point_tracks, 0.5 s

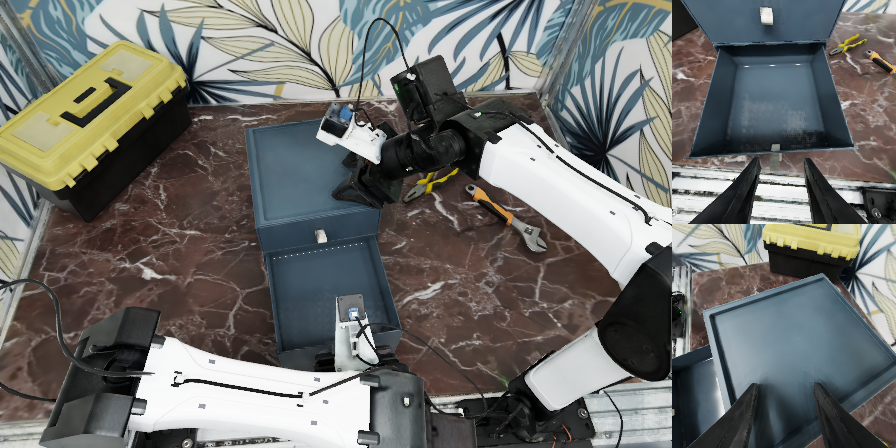R 15 -69 694, -69 20 69, 25 -83 49, 60. L 19 175 632, -10 -22 97, 99 -12 7, 43. Camera 777, 0 -55 -83
0: (409.7, 154.2, 0.611)
1: (339.0, 199.8, 0.675)
2: (351.9, 158.2, 0.714)
10: (363.3, 404.7, 0.515)
11: (372.5, 348.6, 0.634)
12: (326.9, 355.0, 0.629)

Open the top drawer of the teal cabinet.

0: (407.6, 163.3, 0.632)
1: (343.3, 211.5, 0.697)
2: (355.1, 171.9, 0.739)
10: (346.5, 285.0, 0.545)
11: (357.3, 255.8, 0.665)
12: (313.8, 262.9, 0.659)
